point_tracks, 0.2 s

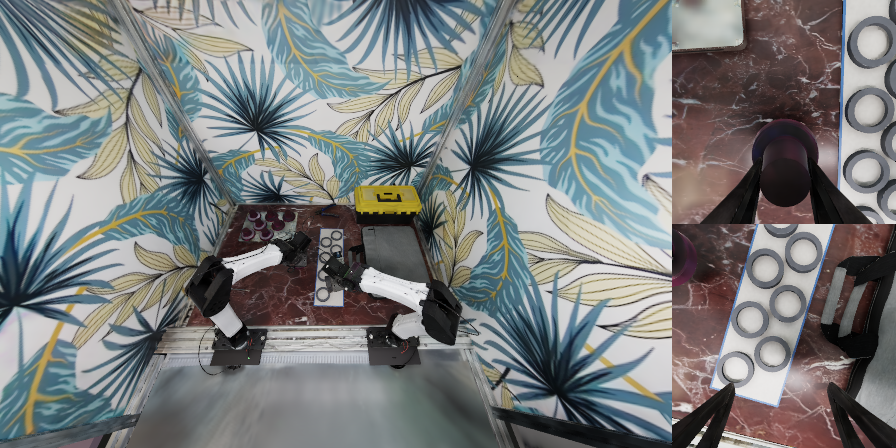R 21 244 815, -12 28 95, 96 -21 18, 93. L -179 175 903, -1 30 96, 100 4 0, 44. Camera 888, 2 -62 -79
0: (345.6, 280.6, 0.701)
1: (328.1, 283.9, 0.805)
2: (353.3, 277.1, 0.825)
10: (293.5, 257.4, 0.788)
11: (305.2, 260.8, 0.903)
12: (291.9, 260.3, 0.903)

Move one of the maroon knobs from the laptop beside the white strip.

0: (345.5, 280.5, 0.701)
1: (328.2, 284.0, 0.805)
2: (353.3, 277.1, 0.825)
10: (295.4, 265.2, 0.760)
11: (302.0, 266.3, 0.877)
12: (297.6, 266.3, 0.876)
